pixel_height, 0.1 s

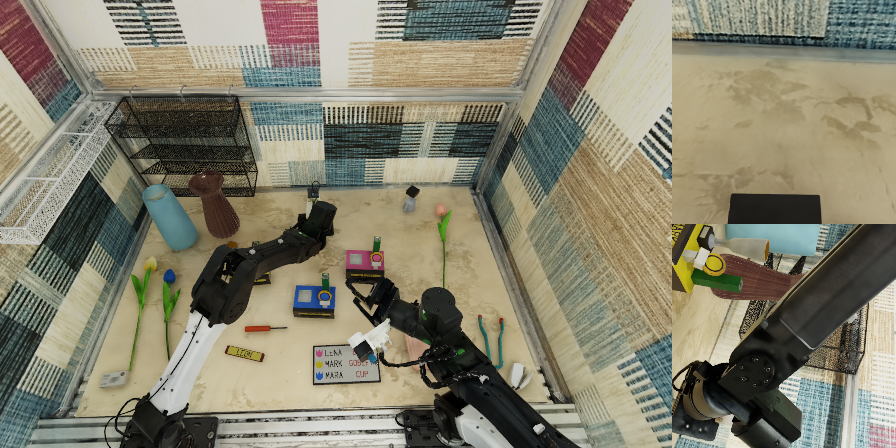R 35 662 341, -84 13 53, -19 -98 -5, 91. L -72 827 693, -6 49 87, 100 -1 7, 51. Camera 887, -1 78 62, 100 1 0

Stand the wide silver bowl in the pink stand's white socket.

R356293225500500500501 L316214064500502500500
